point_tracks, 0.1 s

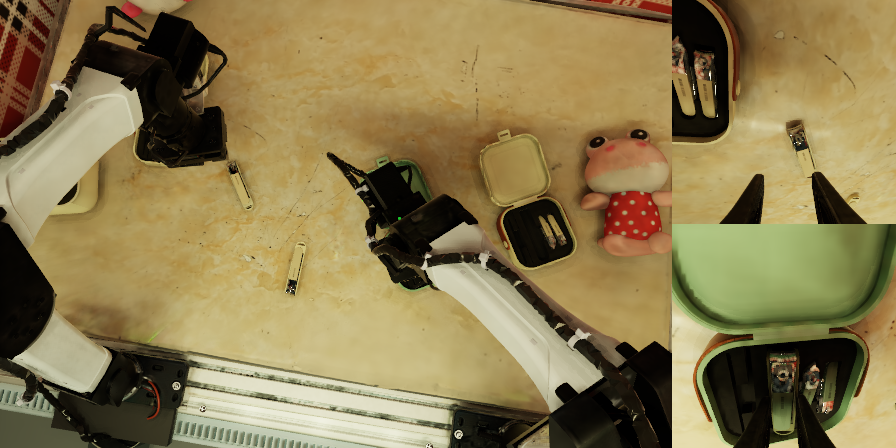R 131 47 720, 18 14 97, 92 -38 -12, 17. L -195 -107 711, 13 21 97, 99 -13 -10, 34. Camera 750, 0 -18 -98
0: (418.6, 247.3, 0.603)
1: (407.8, 258.0, 0.722)
2: (429.6, 249.4, 0.718)
10: (175.4, 122.9, 0.595)
11: (227.9, 153.3, 0.709)
12: (195.0, 158.3, 0.714)

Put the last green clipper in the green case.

0: (419.7, 249.0, 0.605)
1: (411.1, 258.0, 0.724)
2: (424.1, 253.0, 0.722)
10: (207.1, 142.1, 0.587)
11: (246.0, 164.0, 0.706)
12: (213.1, 177.0, 0.703)
